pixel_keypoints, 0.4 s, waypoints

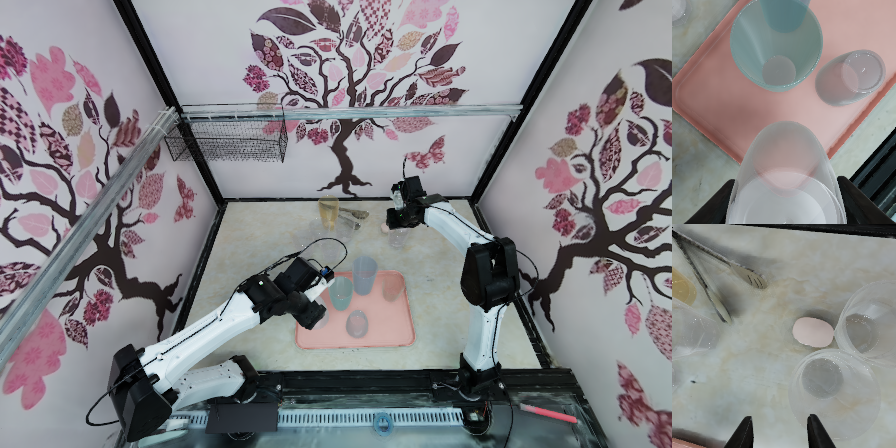R 202 -8 973, -21 17 96, 97 -9 23, 34. L -64 231 764, 33 37 87, 68 55 -49, 63. Camera 896, -1 -64 -77

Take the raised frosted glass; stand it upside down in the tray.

R565488527547502529564496522 L460635583486655576470628568
